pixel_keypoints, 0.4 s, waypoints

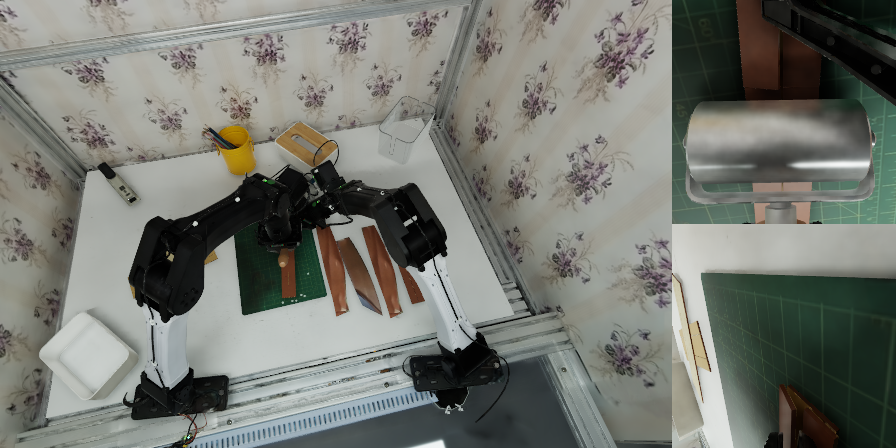R -131 1 994, -80 38 46, 59 35 73, 6. L -131 62 917, 3 52 86, 99 -10 3, 22. Camera 877, -1 -51 -86

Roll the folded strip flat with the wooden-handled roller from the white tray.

R488474496450498497460504502 L445501536454539527447540527
